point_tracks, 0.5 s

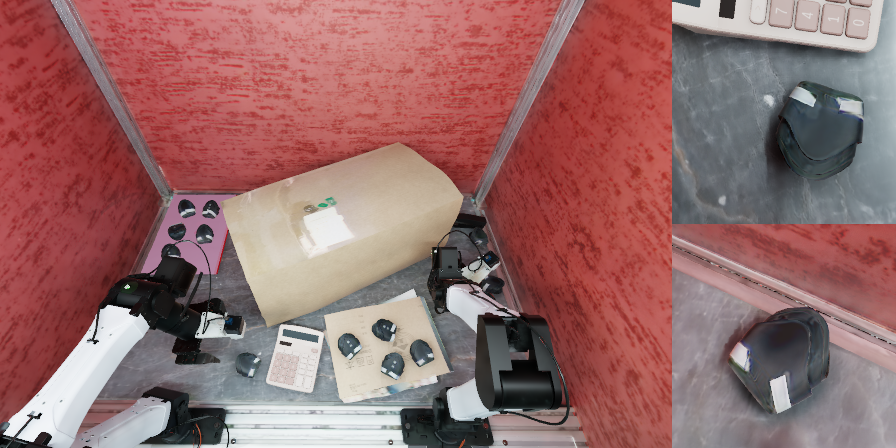R 381 162 889, 74 6 67, 46 68 -57, 89. L -260 259 733, 40 56 72, -6 80 -59, 81. Camera 878, 1 -64 -77
0: (454.3, 286.8, 0.808)
1: (462.6, 268.6, 0.920)
2: (491.2, 300.1, 0.857)
10: (179.8, 321.0, 0.646)
11: (213.4, 363.6, 0.703)
12: (225.6, 317.9, 0.763)

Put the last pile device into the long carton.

0: (454.3, 286.8, 0.808)
1: (462.5, 268.5, 0.920)
2: (491.3, 300.3, 0.857)
10: (181.8, 321.3, 0.648)
11: (211.4, 367.9, 0.698)
12: (226.5, 322.2, 0.763)
